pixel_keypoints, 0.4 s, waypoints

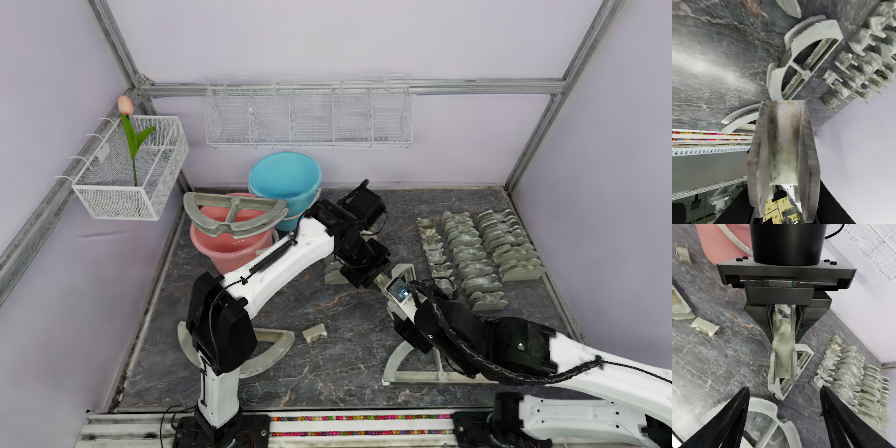R 146 161 684, -33 -20 92, 68 -73 9, 67. L 103 129 756, 53 60 60, 69 -71 10, 32. Camera 864, 0 -64 -77

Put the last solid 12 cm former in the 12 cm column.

R594648575546632561575585563 L519542500549581498543591502
